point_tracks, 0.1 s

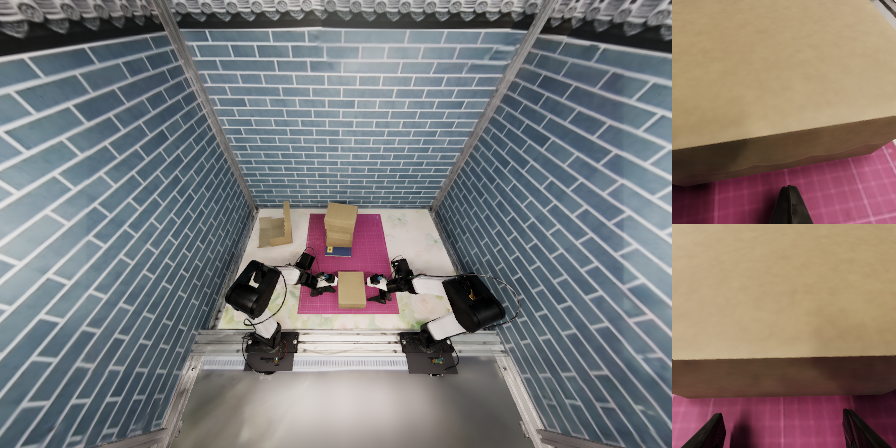R 153 308 863, -83 36 42, 0 -76 65, 71. L -17 305 862, 81 47 33, -17 75 -64, 1. Camera 884, 1 -64 -76
0: (394.4, 285.5, 0.812)
1: (370.4, 301.4, 0.833)
2: (368.2, 281.6, 0.892)
10: (309.7, 280.7, 0.822)
11: (331.8, 292.8, 0.855)
12: (332.7, 288.2, 0.869)

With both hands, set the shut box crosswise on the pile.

0: (390.9, 285.7, 0.811)
1: (366.7, 301.2, 0.835)
2: (365.2, 281.2, 0.894)
10: (313.8, 280.5, 0.822)
11: (335.6, 292.1, 0.858)
12: (336.3, 287.7, 0.871)
